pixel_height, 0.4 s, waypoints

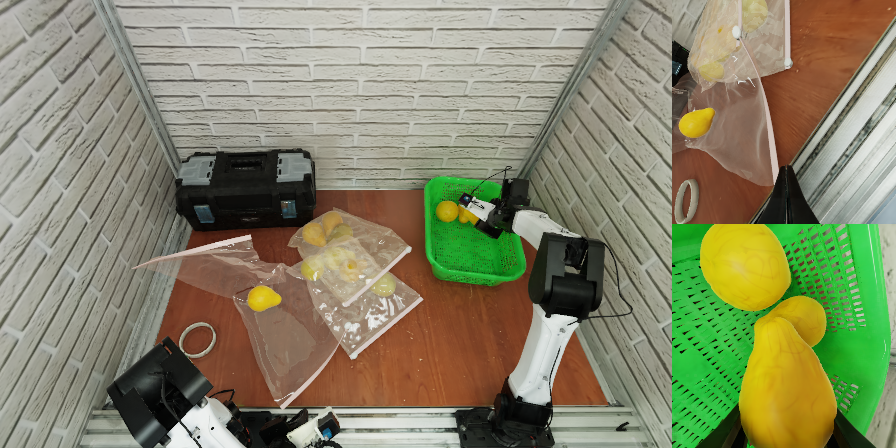R 462 805 677, 7 77 63, 53 -56 63, 53. L -68 811 143, 26 62 74, 56 53 -64, 0. Camera 883, 0 78 63, 100 0 0

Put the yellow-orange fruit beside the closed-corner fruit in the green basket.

R484225053497500502495 L302416072500500500500
